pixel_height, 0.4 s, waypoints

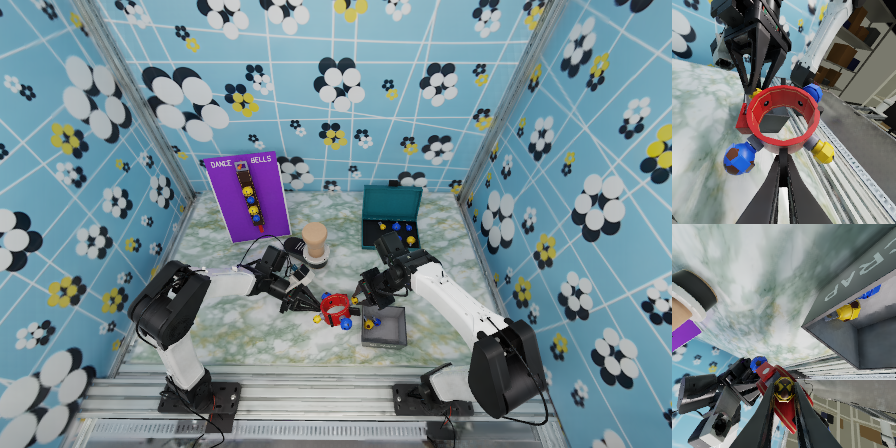R 61 741 332, -57 82 1, 45 32 -83, 20. L -53 764 317, 90 18 -40, -32 -33 -89, 8. Camera 880, 0 78 63, 100 0 0

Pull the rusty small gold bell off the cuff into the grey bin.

R365294131505504492480 L317307114501500500492
